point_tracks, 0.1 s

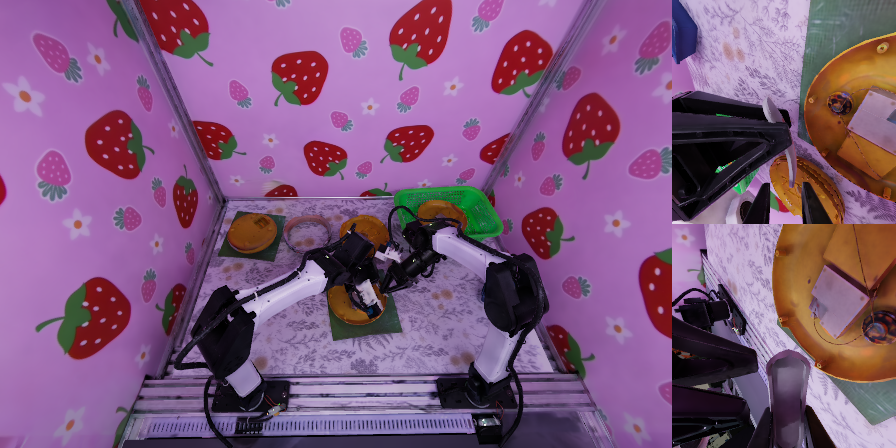R 146 195 805, -69 68 23, 54 29 79, 19. L 109 163 803, 57 29 77, -78 49 38, 20. Camera 874, 0 -64 -77
0: (416.1, 263.6, 0.777)
1: (382.5, 289.3, 0.790)
2: (387.8, 290.5, 0.820)
10: (351.9, 272.9, 0.710)
11: (367.4, 282.0, 0.810)
12: (378.8, 276.3, 0.795)

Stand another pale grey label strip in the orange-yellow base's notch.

0: (416.1, 263.6, 0.777)
1: (383.3, 289.5, 0.794)
2: (387.0, 290.4, 0.816)
10: (353.0, 275.0, 0.721)
11: (367.9, 284.3, 0.821)
12: (379.1, 278.5, 0.806)
